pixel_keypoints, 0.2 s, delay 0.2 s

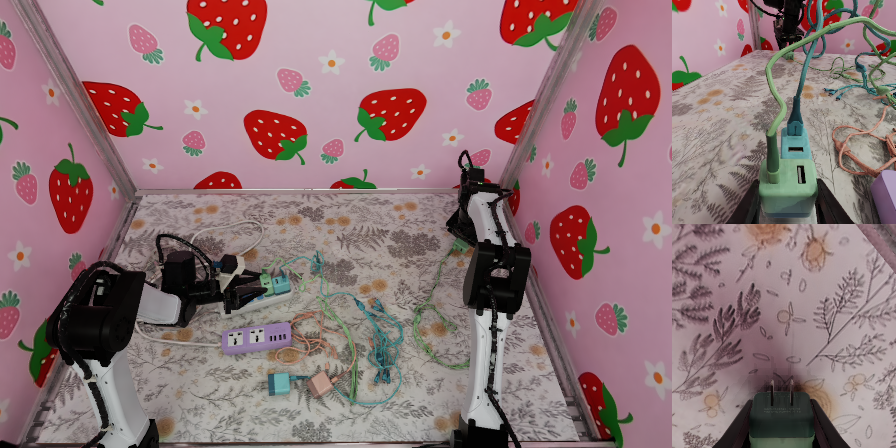R 364 43 1092, 21 46 86, 71 54 -46, 40. L -185 144 944, 93 -10 35, 31 74 -60, 39. Camera 887, 0 -65 -76

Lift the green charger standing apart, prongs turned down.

R633492498626519490632526507 L374611512424604530423595506
